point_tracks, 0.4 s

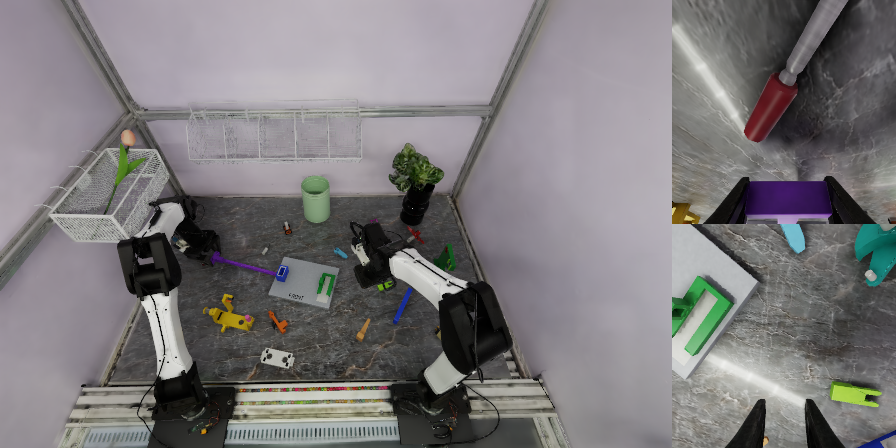R 89 170 890, -21 41 89, 90 -28 34, 31. L -425 117 995, 26 68 69, 26 -73 63, 50. Camera 878, 0 -63 -77
0: (377.8, 268.1, 0.783)
1: (357.6, 281.4, 0.882)
2: (371.7, 275.7, 0.899)
10: (193.1, 235.1, 0.912)
11: (219.0, 249.7, 1.017)
12: (208.5, 265.9, 0.973)

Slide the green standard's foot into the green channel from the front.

0: (395.9, 254.3, 0.765)
1: (373.5, 268.0, 0.866)
2: (388.0, 263.7, 0.880)
10: (191.4, 234.8, 0.911)
11: (216.4, 250.2, 1.013)
12: (207.7, 264.1, 0.976)
